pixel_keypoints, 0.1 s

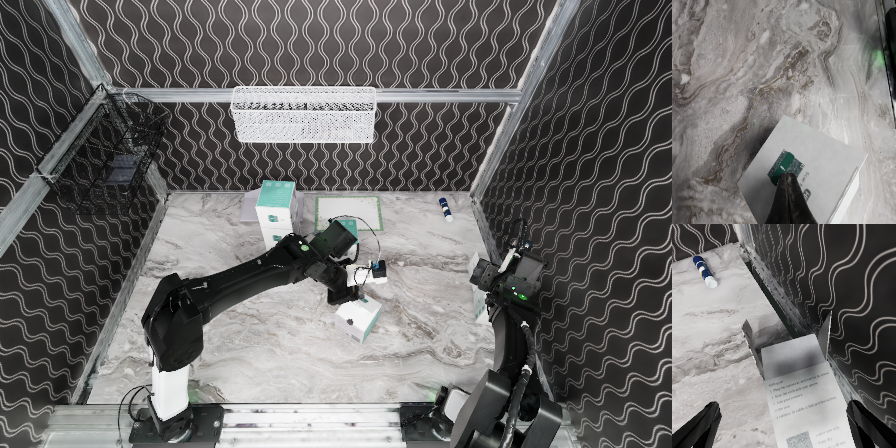R 420 134 842, 36 -9 93, 87 38 -30, 92. L 57 174 812, 58 52 62, 1 76 -65, 0. Camera 895, 1 -63 -78

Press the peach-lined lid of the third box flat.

R669598500 L490586490521619492521607491
